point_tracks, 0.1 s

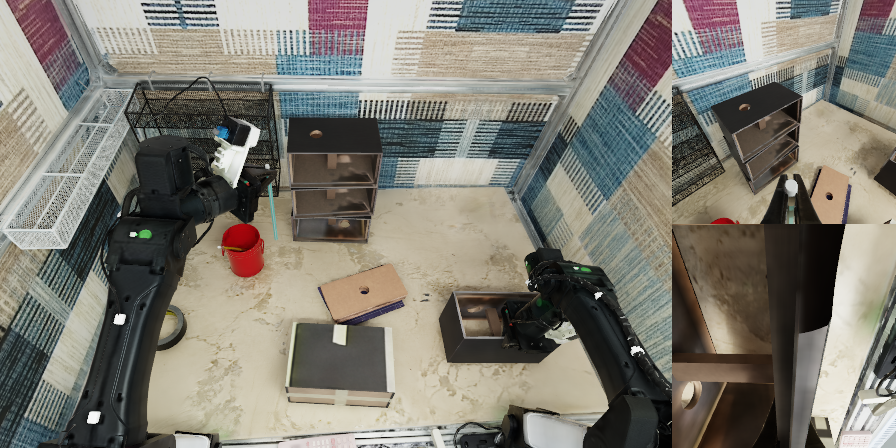R 359 248 806, -15 63 76, 1 77 -64, 9. L -113 -82 642, 62 -39 68, 76 51 -40, 4. Camera 888, 3 -64 -77
0: (538.8, 316.4, 0.715)
1: (505.2, 335.7, 0.815)
2: (509.2, 349.1, 0.797)
10: (207.0, 199.5, 0.561)
11: (273.2, 178.0, 0.637)
12: (263.4, 171.4, 0.647)

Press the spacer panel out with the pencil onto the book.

0: (536.2, 320.2, 0.722)
1: (504.1, 340.8, 0.819)
2: (506.8, 350.0, 0.807)
10: (207.1, 199.5, 0.561)
11: (272.5, 177.5, 0.638)
12: (264.2, 171.9, 0.646)
